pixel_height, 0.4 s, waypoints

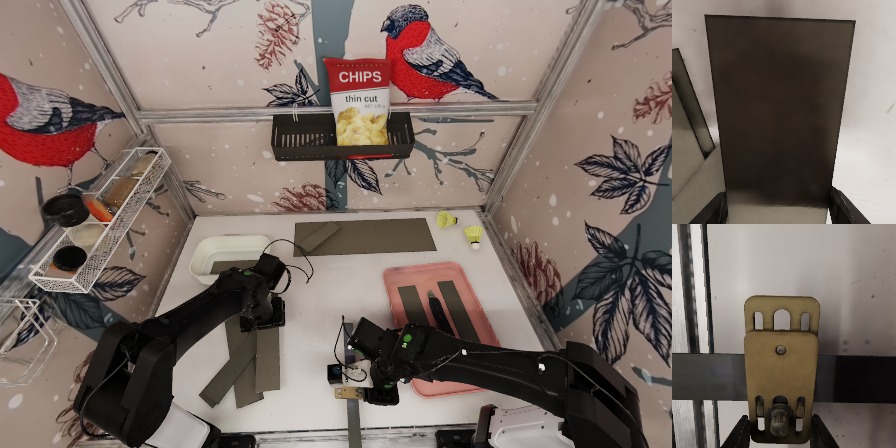R 66 750 173, -29 95 -8, -2 8 100, 33. L -190 750 332, -3 99 12, 99 1 17, 56. Camera 811, -1 73 68, 100 1 0

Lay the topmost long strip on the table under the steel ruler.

R367390061500500500486 L322307062497514499487
